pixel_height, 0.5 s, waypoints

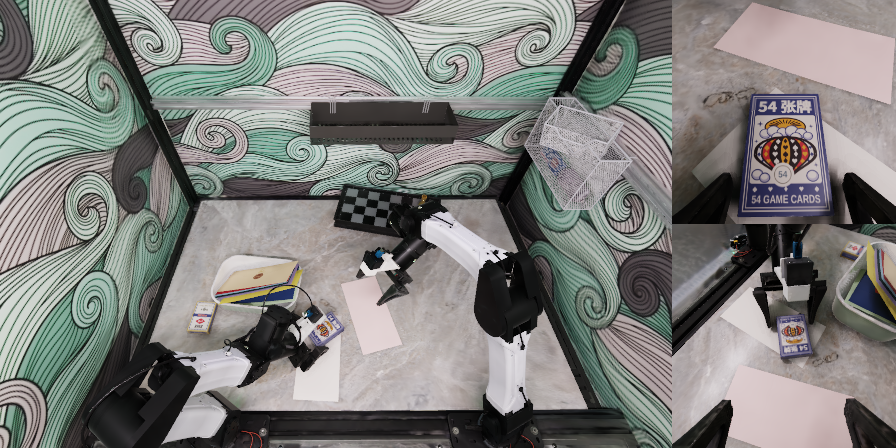R 85 731 415, -67 63 -39, -51 0 86, 84. L -58 863 343, 61 66 44, 60 -2 -80, 85. Camera 884, 0 76 65, 100 0 0

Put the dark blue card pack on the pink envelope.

R371288152500500500501 L314337018501499500501
